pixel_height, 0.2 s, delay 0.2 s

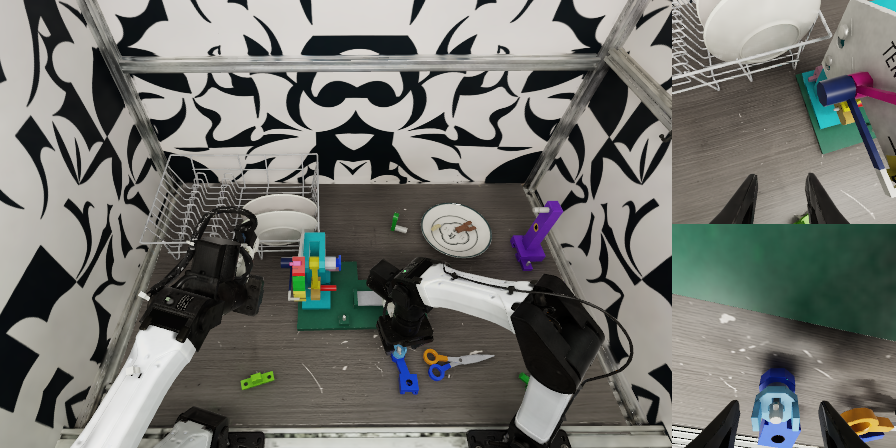R 155 844 326, 0 99 -15, 97 4 23, 57. L -163 676 386, 16 77 62, 97 0 -25, 33. Camera 887, 1 78 63, 100 -1 0

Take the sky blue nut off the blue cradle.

R400347043500500500460 L251285211500500500499
